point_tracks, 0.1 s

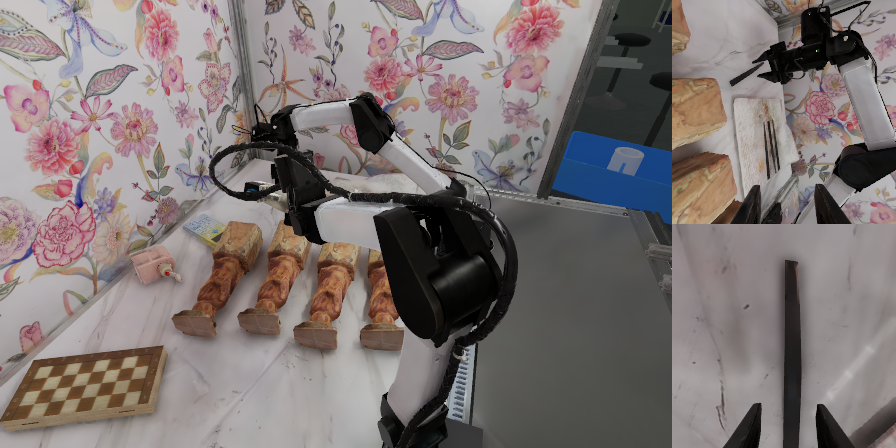R -141 -97 1213, -1 76 65, 99 -9 11, 39. L -65 -63 824, -8 -25 97, 20 -95 -23, 38. Camera 675, -1 -80 -59
0: (287.5, 159.1, 1.135)
1: (280.8, 193.5, 1.209)
2: (299.9, 192.0, 1.216)
10: (305.2, 205.8, 0.708)
11: (307.5, 180.5, 0.817)
12: (302.5, 207.4, 0.830)

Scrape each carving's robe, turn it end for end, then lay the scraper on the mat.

0: (287.9, 165.8, 1.149)
1: (282.2, 200.2, 1.222)
2: (300.7, 198.2, 1.228)
10: (305.2, 205.8, 0.708)
11: (307.5, 180.6, 0.817)
12: (302.6, 207.5, 0.830)
